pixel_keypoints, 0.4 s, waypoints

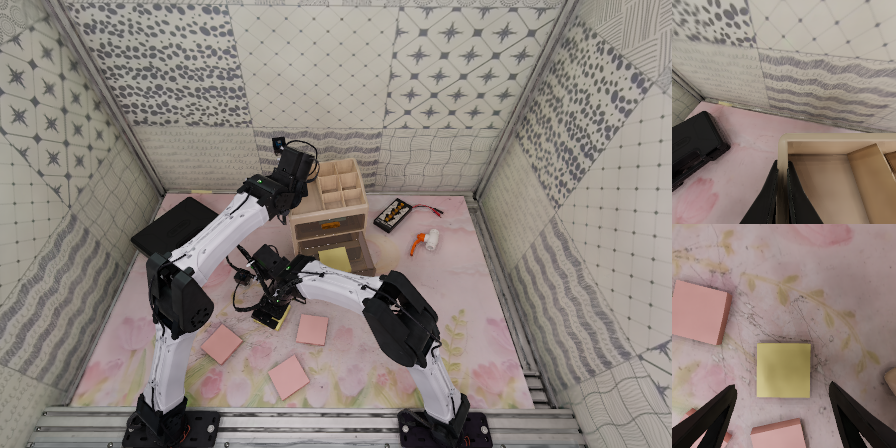R -173 214 869, -39 46 80, 36 -72 59, 92. L -137 -118 872, -20 -32 93, 98 -16 15, 9. Camera 872, 1 -64 -77

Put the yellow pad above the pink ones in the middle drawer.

R448611539426659533447602536 L452449499453433498445434500
